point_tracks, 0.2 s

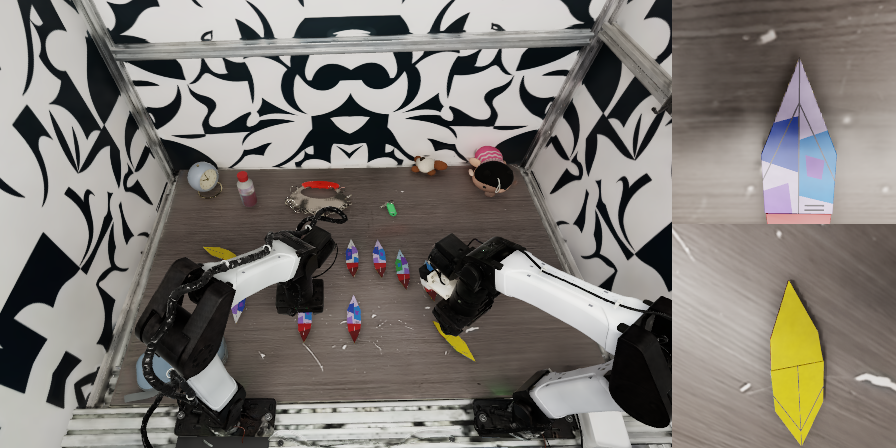R 258 211 821, 2 61 79, 81 -47 35, 56. L -77 202 887, 0 61 79, 100 -2 1, 47. Camera 882, -1 -60 -80
0: (469.4, 295.6, 0.726)
1: (442.5, 331.4, 0.807)
2: (467.1, 311.6, 0.834)
10: (298.8, 285.3, 0.792)
11: (317.4, 309.8, 0.888)
12: (288.5, 310.6, 0.887)

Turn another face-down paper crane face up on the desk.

0: (472.1, 296.7, 0.722)
1: (445.3, 332.9, 0.803)
2: (468.7, 311.4, 0.832)
10: (297.4, 280.7, 0.775)
11: (316.8, 305.8, 0.871)
12: (287.4, 306.4, 0.870)
